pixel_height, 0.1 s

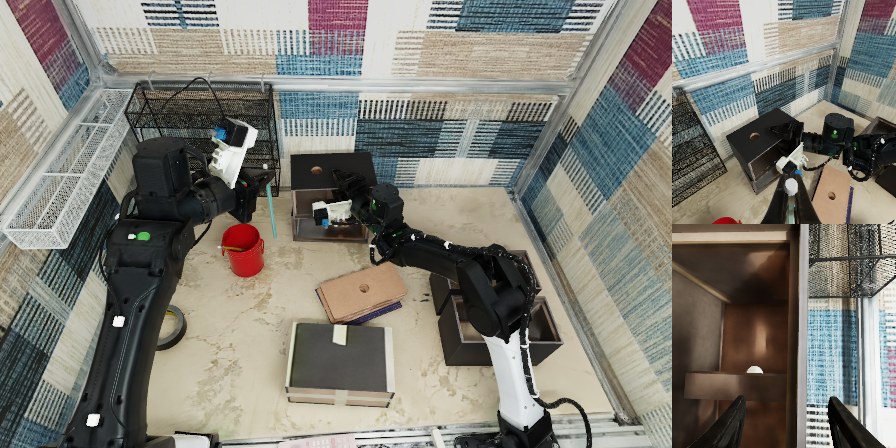R 24 674 696, -59 3 81, -2 -100 3, 60. L -102 444 474, 63 24 74, 76 0 -65, 4. Camera 888, 2 77 64, 100 -3 0

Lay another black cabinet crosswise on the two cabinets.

R337182218501500500500 L266175444500500500496
